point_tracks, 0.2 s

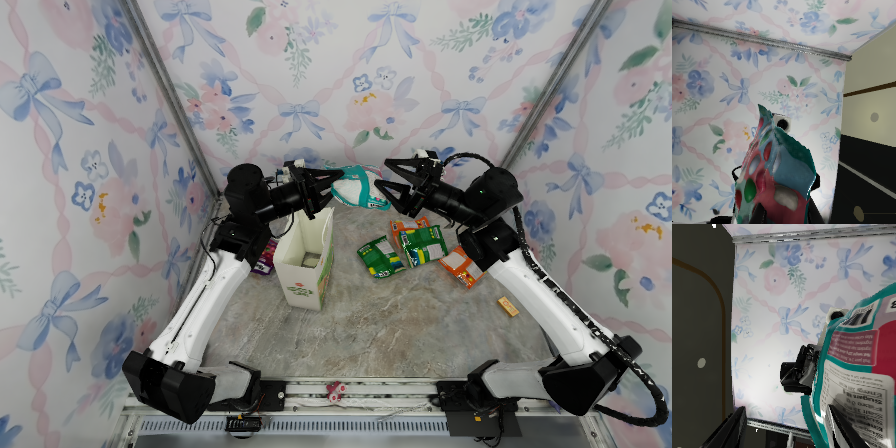R 97 -96 553, -91 -41 4, -22 56 80, 55. L 5 -94 589, 90 -39 20, -16 -71 -68, 22. Camera 887, 1 -62 -78
0: (443.5, 199.6, 0.549)
1: (393.6, 160.2, 0.523)
2: (379.6, 187.4, 0.583)
10: (284.0, 200.3, 0.565)
11: (336.7, 169.9, 0.574)
12: (339.8, 186.4, 0.603)

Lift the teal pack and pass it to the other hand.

0: (437.4, 201.4, 0.560)
1: (385.8, 165.4, 0.540)
2: (374.6, 193.2, 0.598)
10: (284.1, 199.6, 0.547)
11: (338.9, 168.0, 0.550)
12: (342.3, 183.4, 0.577)
